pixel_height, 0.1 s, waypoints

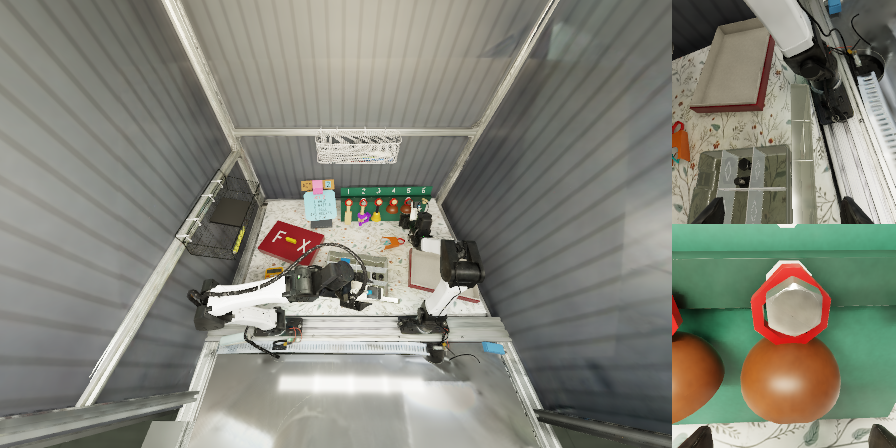R 374 765 648, 4 33 94, 100 -3 -3, 78. L 97 625 200, 81 58 8, -14 32 -94, 62. Camera 897, -1 79 61, 100 2 0

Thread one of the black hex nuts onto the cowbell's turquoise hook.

R408221142485502502501 L369292271499500500501
